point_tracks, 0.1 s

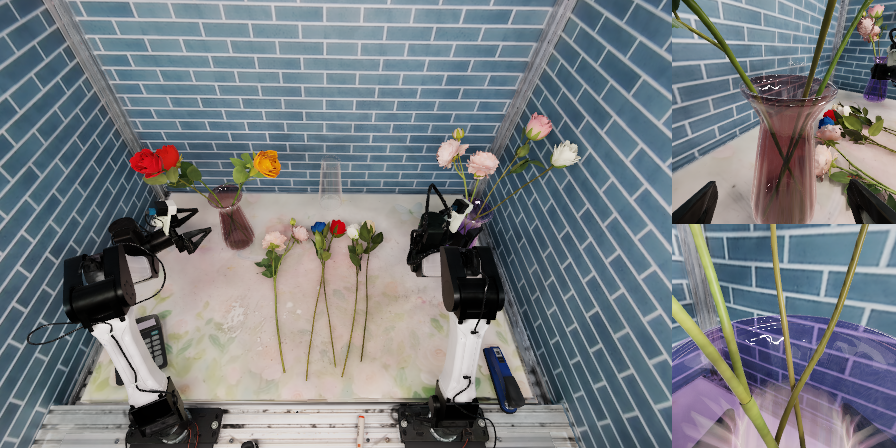R 392 -4 975, 87 -34 35, 49 63 -60, 71. L -394 -8 958, 79 -45 41, 61 60 -52, 91. Camera 900, 2 -64 -77
0: (438.0, 237.2, 0.933)
1: (458.3, 213.2, 1.002)
2: (480.8, 232.6, 0.947)
10: (158.2, 240.8, 0.909)
11: (207.9, 232.9, 0.929)
12: (192.7, 210.1, 0.987)

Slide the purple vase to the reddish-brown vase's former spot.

0: (433.3, 221.2, 0.941)
1: (459.3, 201.7, 0.994)
2: (470.9, 212.3, 0.966)
10: (158.2, 240.8, 0.909)
11: (208.0, 233.0, 0.929)
12: (192.6, 210.0, 0.987)
